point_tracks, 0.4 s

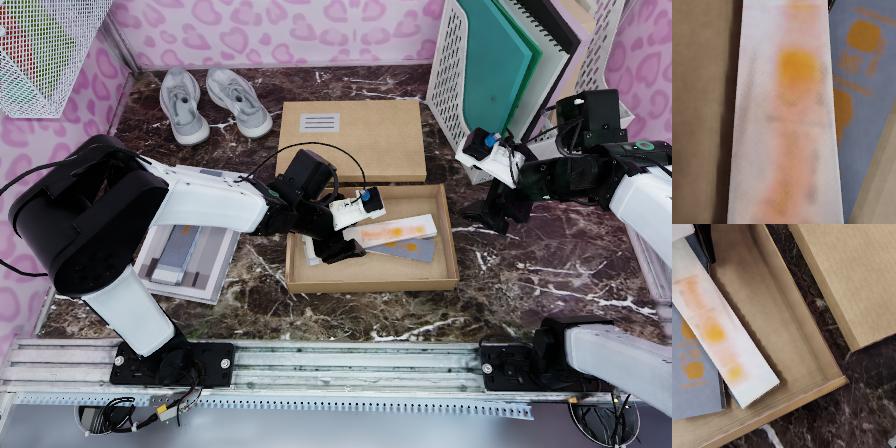R 221 -56 651, -56 3 83, 41 -86 31, 89. L 37 23 766, 67 26 70, 19 85 -49, 67. Camera 713, -4 -49 -87
0: (547.4, 180.3, 0.551)
1: (462.9, 218.1, 0.634)
2: (483.3, 161.8, 0.667)
10: (310.6, 219.5, 0.681)
11: (360.5, 256.7, 0.744)
12: (350.8, 216.7, 0.787)

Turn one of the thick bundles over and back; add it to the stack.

0: (547.3, 180.2, 0.551)
1: (462.8, 218.2, 0.634)
2: (483.2, 161.7, 0.667)
10: (310.1, 220.2, 0.682)
11: (359.3, 256.3, 0.747)
12: (350.2, 218.6, 0.787)
